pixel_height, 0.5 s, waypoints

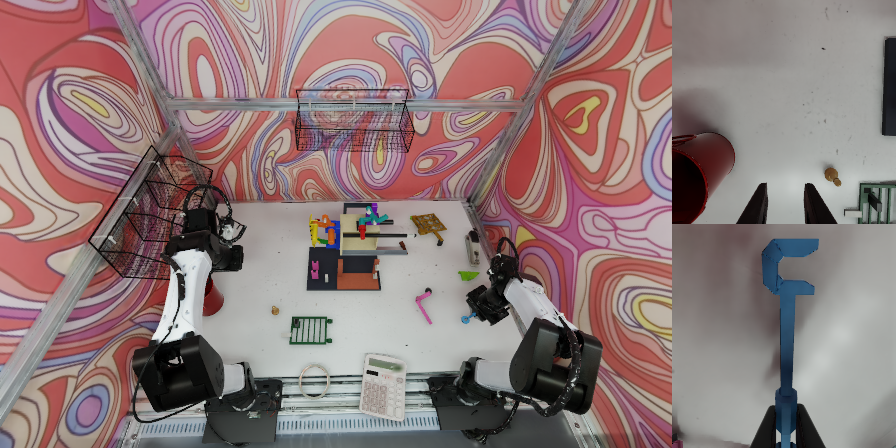R 441 833 333, 3 100 8, 47 6 -88, 11. L -292 690 426, 4 91 41, 100 -5 2, 22. Camera 890, 1 77 64, 100 -1 0

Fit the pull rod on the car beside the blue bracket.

R474270147546468469489 L234262201500500500501
